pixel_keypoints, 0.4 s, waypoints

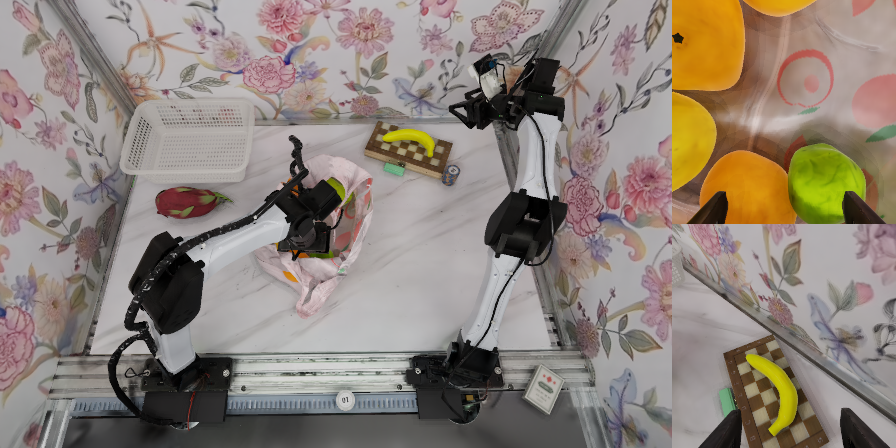R 308 -296 923, -59 -34 73, 74 -60 32, 59. L -71 50 924, 3 27 96, 100 3 -4, 72. Camera 931, -1 -46 -89

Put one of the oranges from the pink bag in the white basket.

R670328500614333499636307501 L462502511488512513448507513
